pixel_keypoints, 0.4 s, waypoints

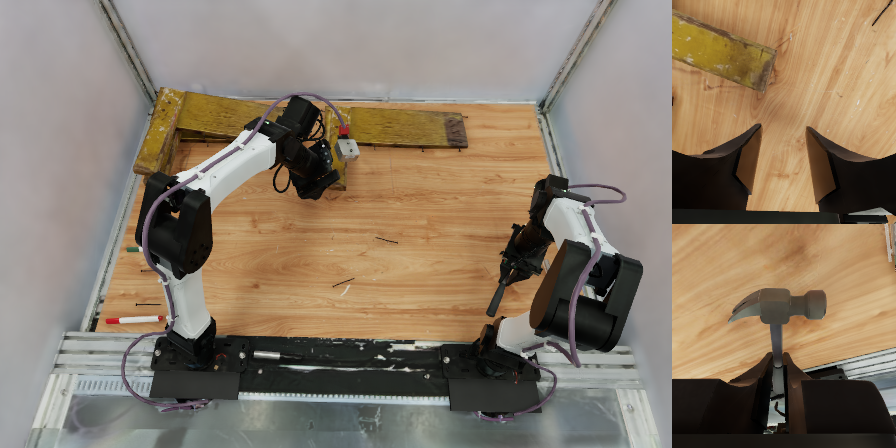R 379 118 936, 0 49 87, 86 44 -26, 10. L -47 -89 982, 48 24 85, 28 87 -40, 45. Camera 934, -1 -48 -88

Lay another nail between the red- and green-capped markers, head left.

R691544500665576499674582501 L513451516526507512528477511
